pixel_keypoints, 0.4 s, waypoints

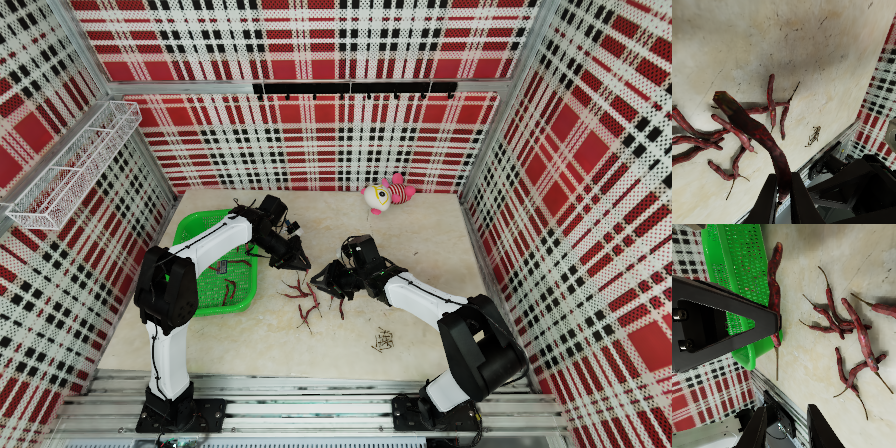R -48 161 835, -81 21 54, 53 64 55, 27. L -88 121 887, 66 57 48, 74 -44 -50, 9. Camera 878, 0 -64 -77

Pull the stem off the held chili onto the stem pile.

R519578499475576495487591502 L438528502473559503468562498
